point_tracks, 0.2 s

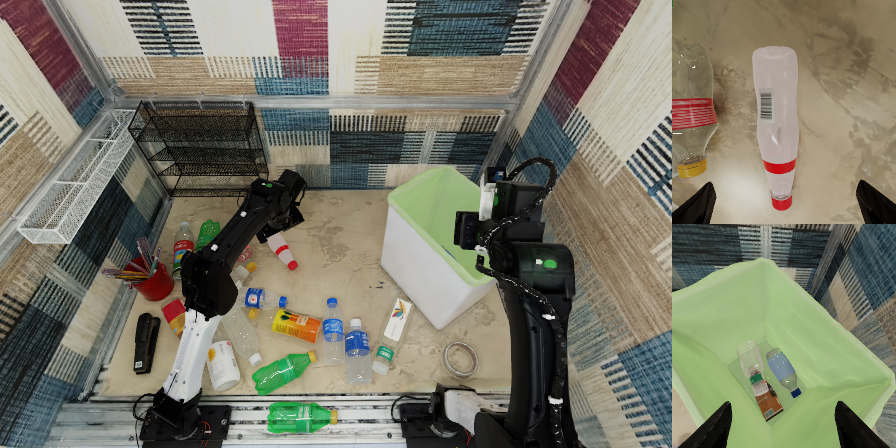R 292 -3 663, 18 -22 96, 98 3 -18, 71. L -175 15 984, -17 32 93, 83 -46 31, 93. Camera 914, 0 -61 -79
0: (497.9, 238.3, 0.548)
1: (456.9, 222.0, 0.671)
2: (504.6, 223.2, 0.655)
10: (277.9, 215.0, 0.872)
11: (294.0, 220.4, 1.002)
12: (260.6, 237.8, 0.966)

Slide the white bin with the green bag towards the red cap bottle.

0: (500.6, 251.0, 0.533)
1: (475.0, 227.4, 0.654)
2: (519.7, 245.9, 0.628)
10: (278.0, 217.8, 0.878)
11: (292.9, 225.0, 1.007)
12: (259.4, 241.7, 0.967)
